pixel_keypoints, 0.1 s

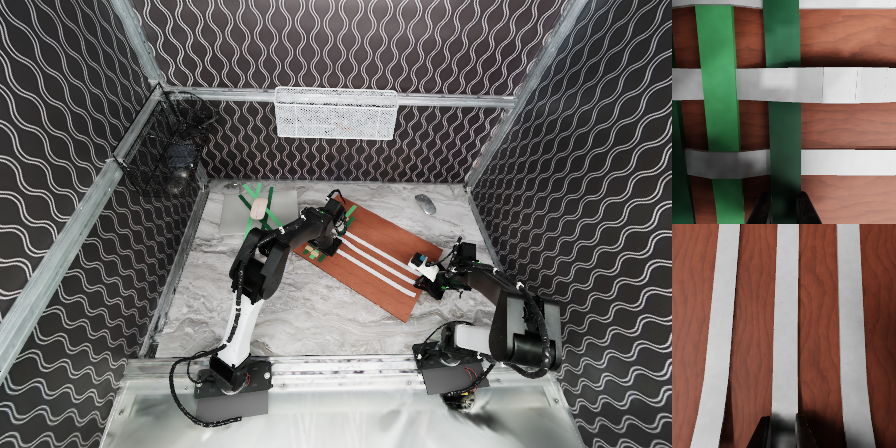R 277 198 938, -52 24 82, 54 -64 54, 14. L -31 93 1003, 9 43 90, 83 47 -30, 14. Camera 885, 4 -60 -80

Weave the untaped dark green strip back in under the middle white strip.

R612584500581592503583584497 L487519500494541501489536498
